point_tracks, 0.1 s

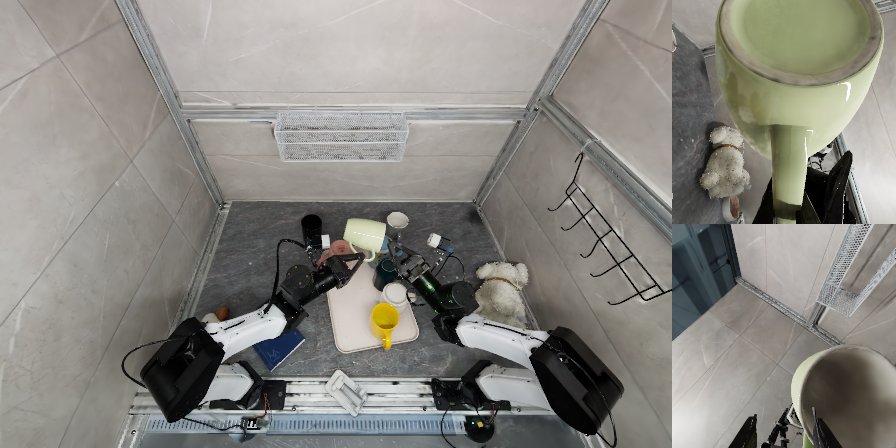R 149 59 701, -64 -76 12, 10 7 99, 34. L 64 93 727, 85 -46 27, 5 -43 -90, 13. Camera 891, 0 -64 -77
0: (425.2, 283.4, 0.687)
1: (395.1, 246.9, 0.674)
2: (392.7, 246.7, 0.728)
10: (321.5, 281.7, 0.695)
11: (360.9, 256.5, 0.712)
12: (359.3, 260.4, 0.742)

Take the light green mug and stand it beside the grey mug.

0: (424.9, 283.6, 0.687)
1: (394.7, 247.1, 0.675)
2: (392.4, 246.9, 0.729)
10: (320.6, 280.9, 0.688)
11: (359.9, 255.5, 0.706)
12: (359.2, 257.6, 0.725)
